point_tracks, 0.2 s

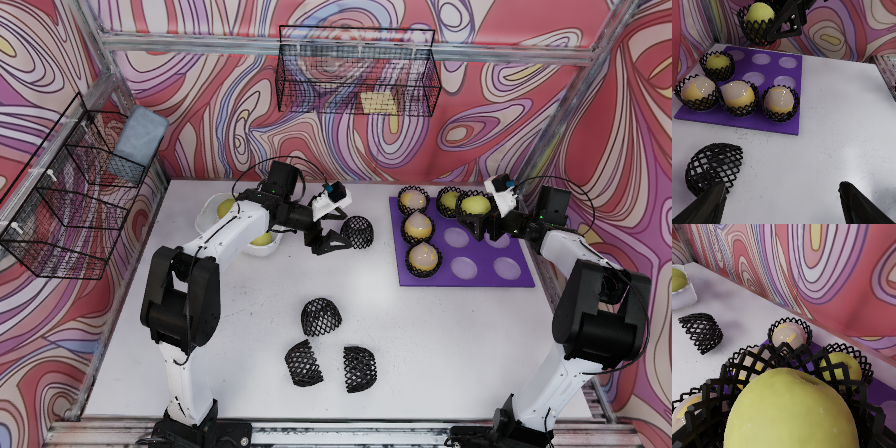R 347 -34 943, -61 -30 73, 76 -48 44, 89. L 18 13 861, 87 25 43, 12 74 -66, 80. Camera 886, 3 -62 -78
0: (520.5, 224.9, 0.855)
1: (460.8, 220.9, 0.919)
2: (486.6, 200.7, 0.967)
10: (295.9, 216.2, 0.810)
11: (346.8, 246.7, 0.828)
12: (341.1, 213.8, 0.894)

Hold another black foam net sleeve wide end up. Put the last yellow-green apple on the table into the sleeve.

0: (521.9, 228.6, 0.884)
1: (469.5, 217.8, 0.970)
2: (498.7, 206.5, 1.000)
10: (294.2, 213.3, 0.792)
11: (346.3, 244.1, 0.811)
12: (341.0, 209.6, 0.874)
